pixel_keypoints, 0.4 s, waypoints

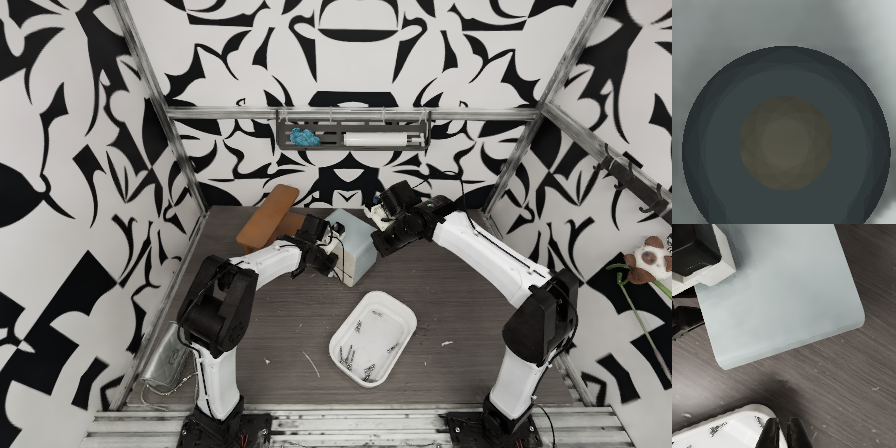R 118 58 789, -28 32 91, 84 -38 39, 4. L -20 115 904, 35 24 91, 76 49 -42, 25. Camera 820, 2 -69 -72

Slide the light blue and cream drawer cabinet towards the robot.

R564513500541533502545530498 L487555490505567496500562484
